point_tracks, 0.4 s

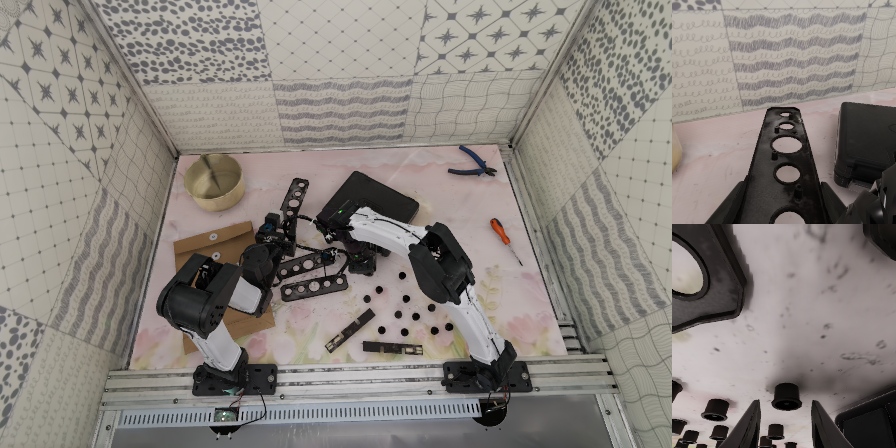R 93 120 1031, 32 51 80, 8 -85 52, 36. L -137 -9 999, 24 -79 56, 97 22 -10, 49. Camera 977, -2 -51 -86
0: (357.8, 247.2, 0.935)
1: (369.1, 276.4, 1.016)
2: (369.9, 258.1, 1.045)
10: (270.2, 258.5, 0.932)
11: (297.6, 223.6, 0.996)
12: (273.0, 218.0, 1.003)

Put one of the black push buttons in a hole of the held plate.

0: (356.1, 248.2, 0.941)
1: (367.7, 277.1, 1.023)
2: (368.5, 258.9, 1.051)
10: (270.1, 258.5, 0.932)
11: (293.3, 222.7, 0.997)
12: (277.2, 219.0, 1.001)
